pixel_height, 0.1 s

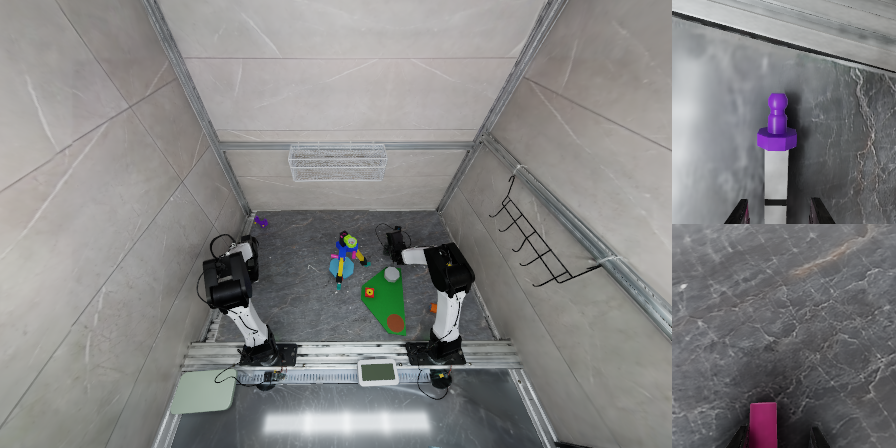R 297 896 599, 15 73 67, 98 -1 -21, 34. L -392 882 415, -30 95 -7, -25 -1 97, 33. Camera 910, 0 76 65, 100 0 0

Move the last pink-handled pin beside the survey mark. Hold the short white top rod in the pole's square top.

R391245019503497501499 L250280018499502500499
